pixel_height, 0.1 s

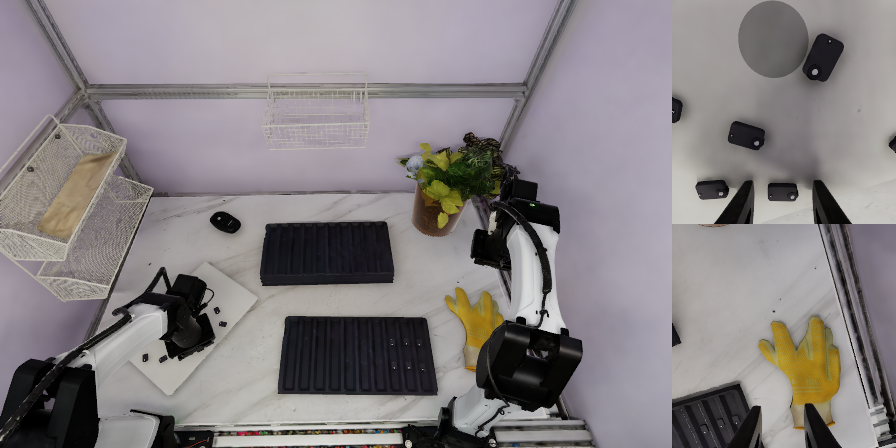R 347 692 459, 8 96 28, 96 0 -29, 27. L -333 876 329, -4 100 9, 88 0 48, 34. Camera 905, 0 77 63, 100 0 0

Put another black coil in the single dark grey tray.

R486261213500500500499 L199347029499500500498
